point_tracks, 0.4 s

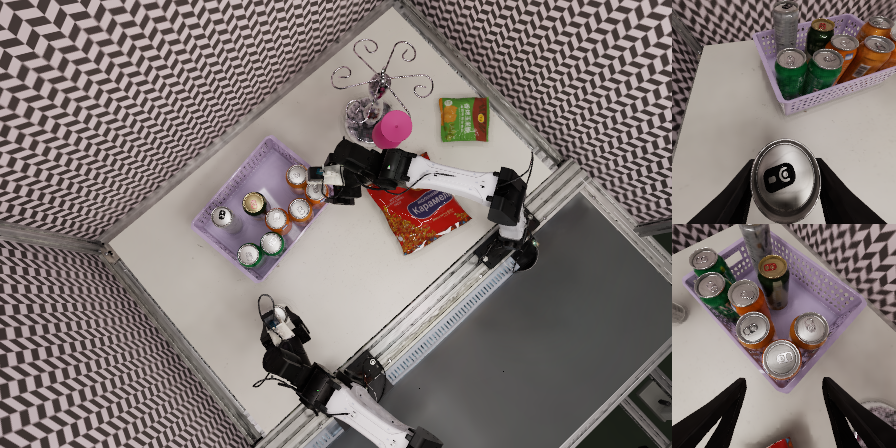R -22 -102 1246, -64 16 75, -9 -99 13, 77. L -148 237 1228, -40 -58 71, 86 -51 7, 57. Camera 1382, 0 -14 -99
0: (359.0, 173.1, 1.155)
1: (329.1, 202.8, 1.240)
2: (325.8, 165.7, 1.252)
10: (293.4, 354.1, 1.143)
11: (290.6, 309.6, 1.231)
12: (264.1, 325.5, 1.226)

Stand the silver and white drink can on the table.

0: (358.7, 174.1, 1.159)
1: (330.1, 204.5, 1.244)
2: (326.0, 167.5, 1.257)
10: (294.8, 354.5, 1.144)
11: (285.8, 313.8, 1.231)
12: (272.9, 321.1, 1.228)
